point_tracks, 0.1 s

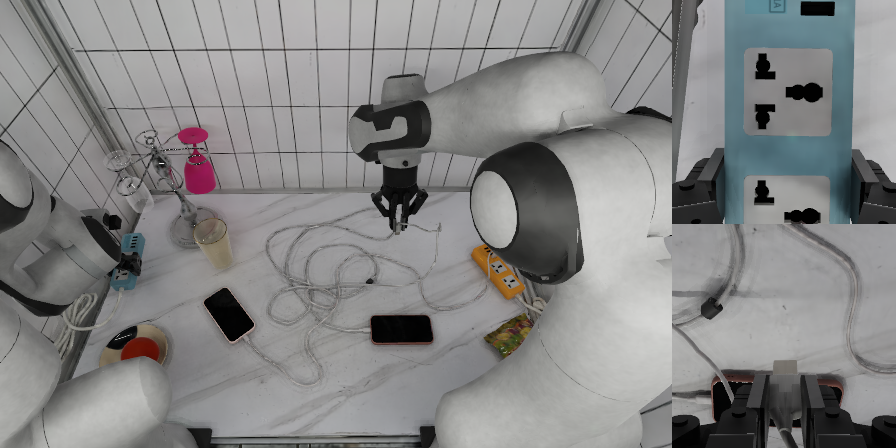R 148 -3 900, 6 86 51, 100 -8 3, 14. L -539 122 967, -2 45 89, 99 -9 7, 47. Camera 892, -1 -63 -78
0: (399.9, 176.1, 0.838)
1: (391.2, 223.3, 0.899)
2: (405.4, 222.1, 0.900)
10: (99.0, 253.9, 0.860)
11: (138.0, 270.4, 0.969)
12: (110.7, 273.0, 0.965)

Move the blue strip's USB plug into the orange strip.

0: (417.0, 176.3, 0.841)
1: (410.9, 223.2, 0.902)
2: (419.2, 222.0, 0.904)
10: (104.3, 258.1, 0.886)
11: (133.6, 273.5, 0.996)
12: (122.7, 275.1, 0.993)
